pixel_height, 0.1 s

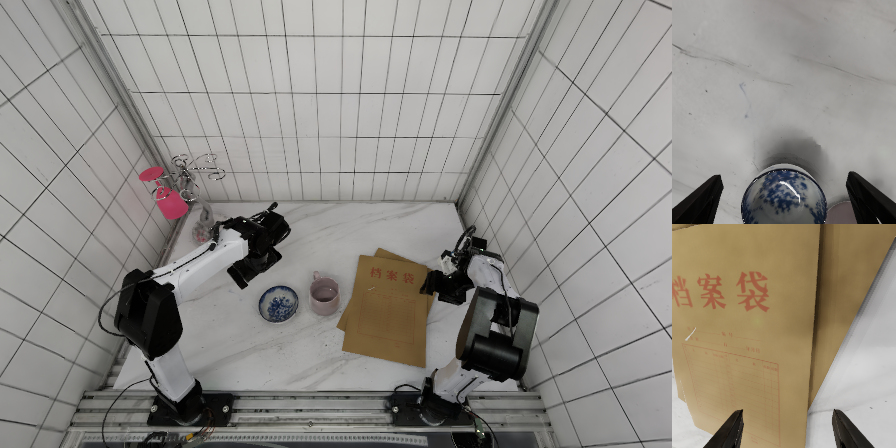R 291 818 414, -31 93 18, 92 34 -18, 60. L -236 757 457, -26 94 23, 68 1 73, 92. Camera 899, 0 77 64, 100 0 0

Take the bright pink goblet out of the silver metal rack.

R432294081500500500501 L241263151518511511501
